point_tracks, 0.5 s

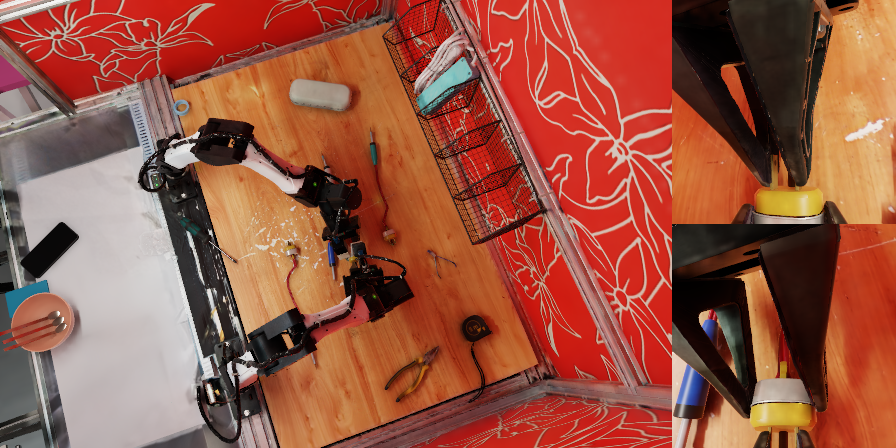R 56 109 1369, -17 -49 86, 98 -21 8, 14. L 46 79 1386, 40 85 34, -91 34 23, 35. Camera 1400, 1 -26 -97
0: (367.5, 292.2, 1.266)
1: (351.0, 266.4, 1.368)
2: (363.4, 263.8, 1.371)
10: (335.1, 215.4, 1.345)
11: (343.8, 256.8, 1.392)
12: (362.5, 250.1, 1.380)

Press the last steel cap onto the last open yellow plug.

0: (367.2, 291.6, 1.265)
1: (351.4, 264.7, 1.365)
2: (361.4, 262.4, 1.368)
10: (332.1, 211.9, 1.340)
11: (339.3, 253.5, 1.395)
12: (363.0, 244.6, 1.378)
